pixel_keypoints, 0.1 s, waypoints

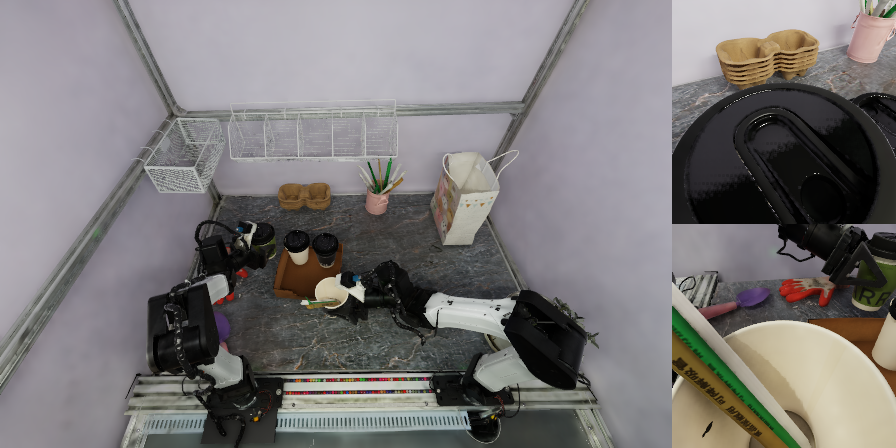R -3 207 757, -92 13 36, 13 -77 63, 77. L -245 63 907, 45 -40 80, 88 33 -33, 76. Camera 866, -2 -63 -77

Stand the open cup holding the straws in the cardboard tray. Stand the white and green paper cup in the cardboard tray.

R532583531489608540495567533 L400575430443558425423538432
